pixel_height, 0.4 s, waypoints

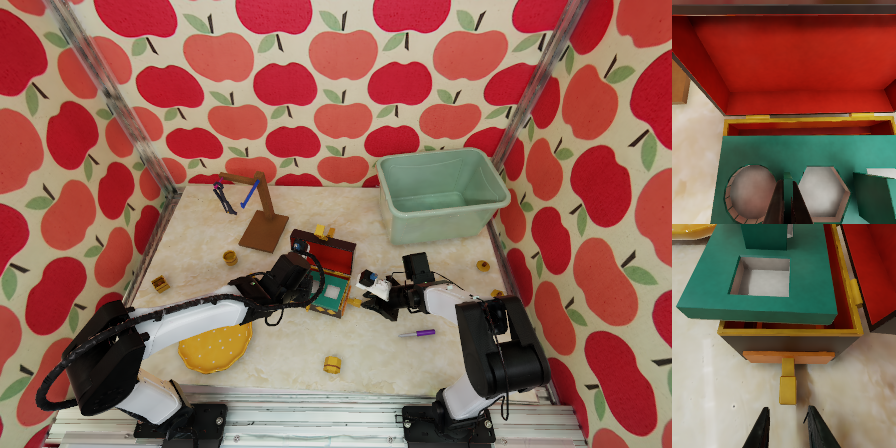R 72 831 369, -74 65 20, 27 2 96, 28. L -100 770 406, 23 74 64, 95 -2 -31, 5. Camera 885, -1 79 61, 100 1 0

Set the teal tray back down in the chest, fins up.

R366301053500500500501 L302274121507496499495
